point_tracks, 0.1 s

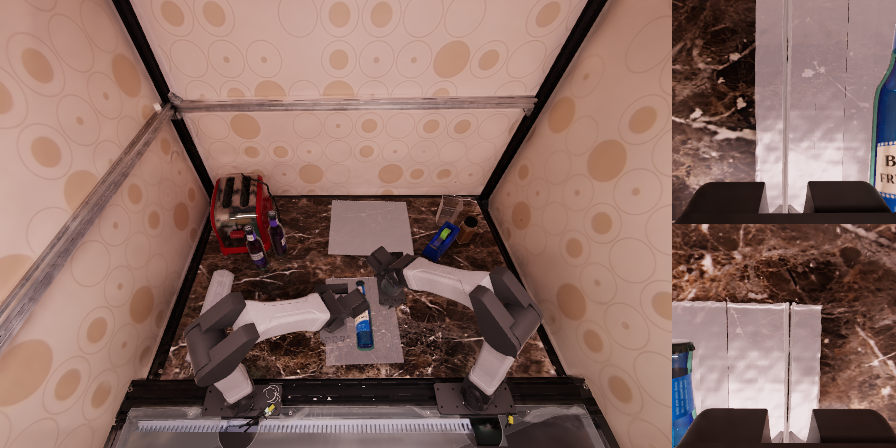R 163 265 900, -1 44 90, 100 -4 3, 3. L -5 343 834, 1 41 91, 100 -5 1, 3. Camera 876, 0 -64 -77
0: (394.7, 300.2, 0.792)
1: (383.7, 307.8, 0.900)
2: (390.9, 307.4, 0.901)
10: (333.5, 339.4, 0.725)
11: (338.2, 340.6, 0.835)
12: (330.4, 341.0, 0.834)

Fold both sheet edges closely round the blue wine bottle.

0: (391.7, 300.7, 0.796)
1: (382.0, 308.1, 0.903)
2: (388.3, 307.9, 0.904)
10: (332.1, 339.6, 0.723)
11: (337.6, 341.8, 0.831)
12: (330.8, 342.2, 0.831)
